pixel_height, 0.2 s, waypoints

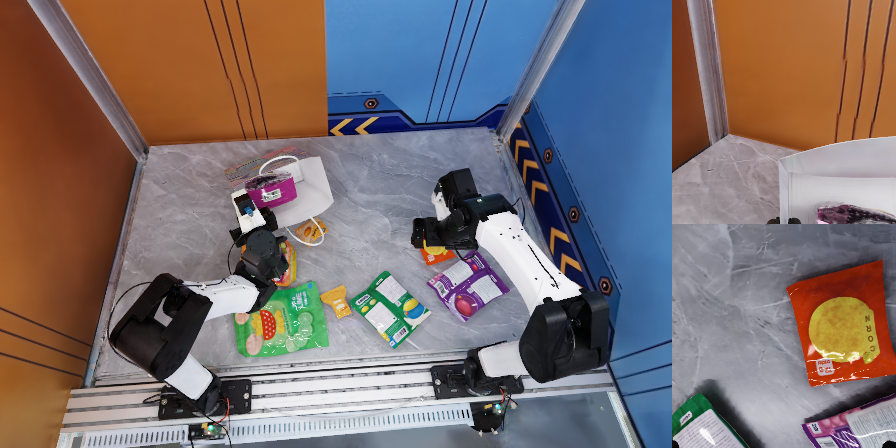R 227 816 437, -15 95 27, 99 14 6, 91. L -222 738 496, -49 -4 87, 87 0 49, 3. Camera 954, 0 86 51, 100 1 0

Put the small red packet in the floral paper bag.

R450245116510476488501 L240202217501500500497
